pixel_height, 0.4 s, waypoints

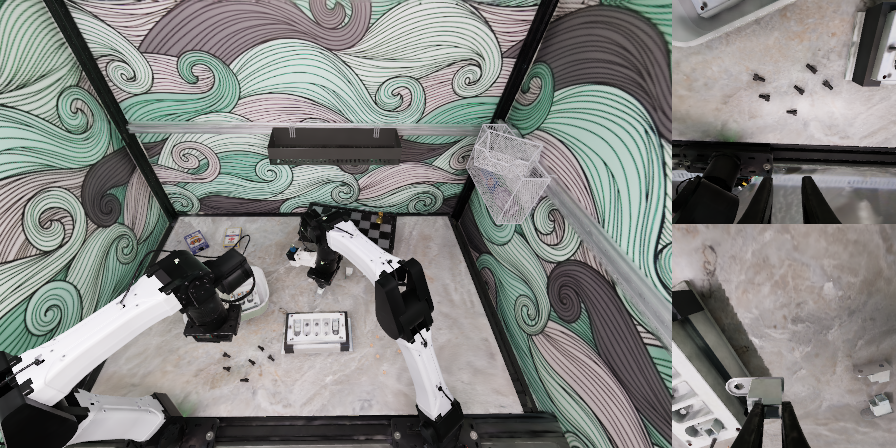R -32 742 477, -11 99 -2, 40 6 92, 13. L -243 654 278, -1 100 0, 100 1 4, 21. Camera 854, 1 72 69, 100 -1 0

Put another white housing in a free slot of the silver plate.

R309307133500463514487 L224337200500500500499
